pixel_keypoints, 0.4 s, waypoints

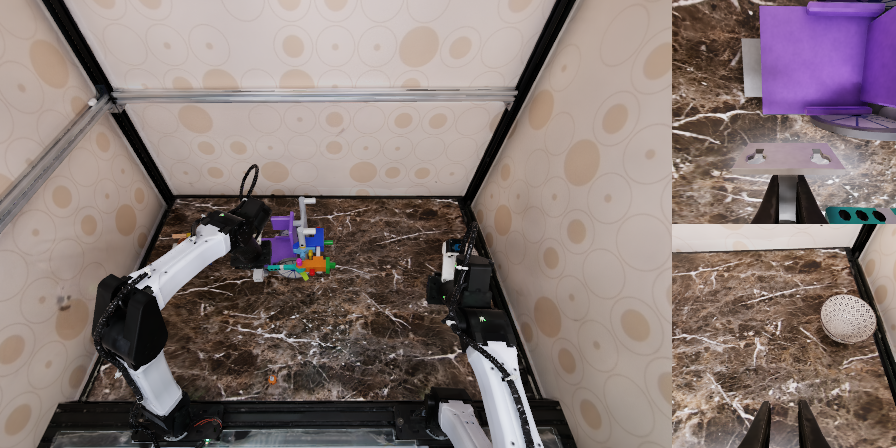R 256 132 772, 3 -17 99, 100 3 -2, 21. L -215 110 877, 3 42 91, 100 -6 0, 12. Camera 888, 1 -64 -77

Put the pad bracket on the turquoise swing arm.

R620609500596579500609580500 L413534495429553498420554498
